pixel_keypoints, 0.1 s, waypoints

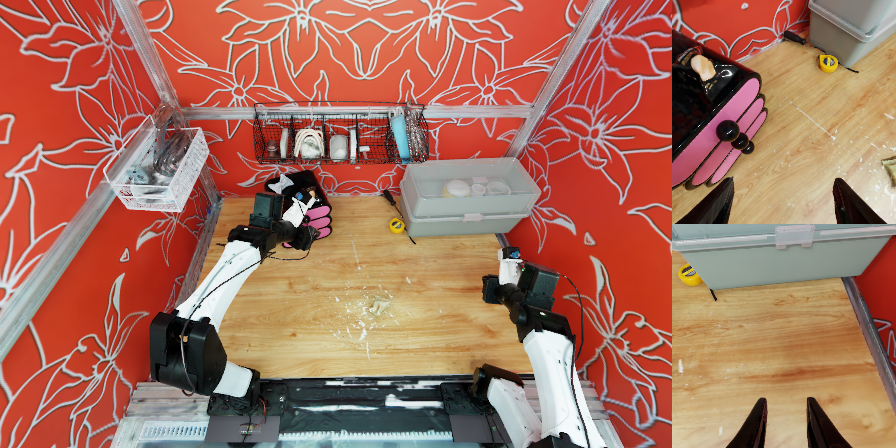R 436 156 794, 9 -17 98, 99 7 -8, 31. L -83 12 824, 48 -8 87, 80 45 -40, 68. Camera 874, -1 -64 -77

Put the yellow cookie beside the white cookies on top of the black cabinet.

R677612500647583500663584501 L467549487499549500475534492
